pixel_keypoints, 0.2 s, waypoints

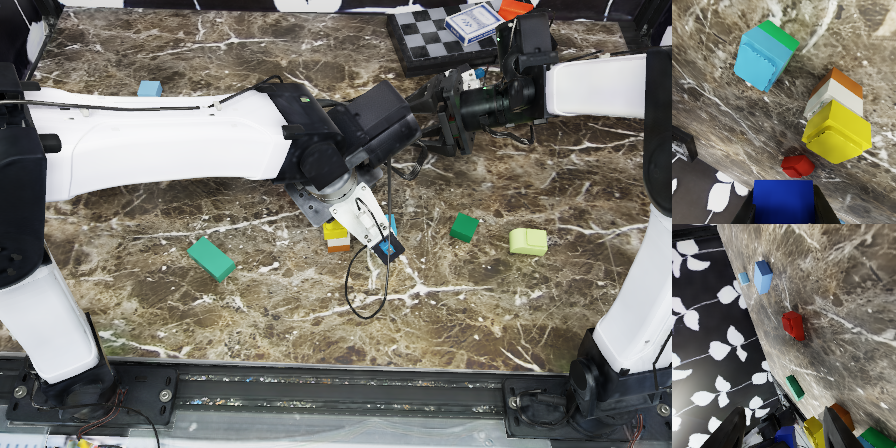R 99 -145 766, -88 9 47, 38 73 57, 50. L 4 -46 706, 8 6 99, -78 62 3, 31. Camera 689, 0 -52 -86

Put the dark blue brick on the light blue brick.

R652326500560317498576382502 L547464491526458490541453493
